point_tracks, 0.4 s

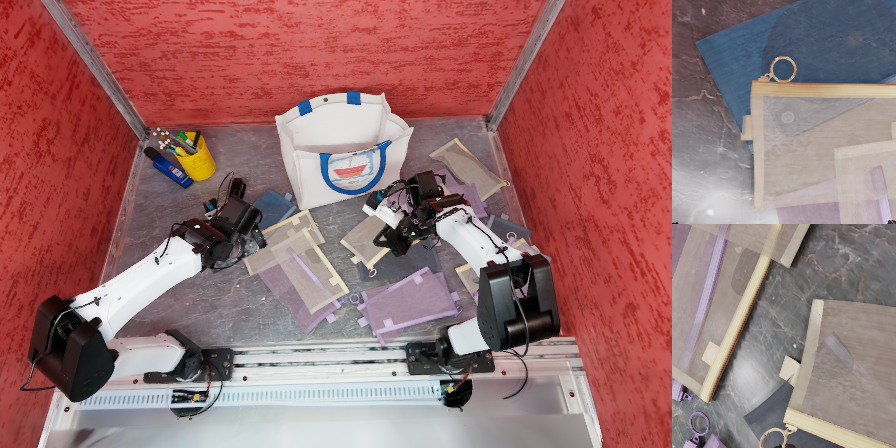R 105 45 905, -60 32 73, 50 -57 66, 1. L -235 55 887, -7 7 100, 88 -46 9, 91. Camera 934, -1 -47 -88
0: (415.2, 227.2, 0.817)
1: (376.4, 244.8, 0.898)
2: (380.1, 239.6, 0.912)
10: (228.5, 246.6, 0.768)
11: (260.1, 236.1, 0.892)
12: (218.6, 257.6, 0.882)

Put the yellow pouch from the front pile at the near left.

0: (357.5, 211.1, 0.817)
1: (332.2, 226.0, 0.917)
2: (336.3, 219.7, 0.926)
10: (228.5, 246.6, 0.768)
11: (260.2, 236.0, 0.892)
12: (218.4, 257.6, 0.882)
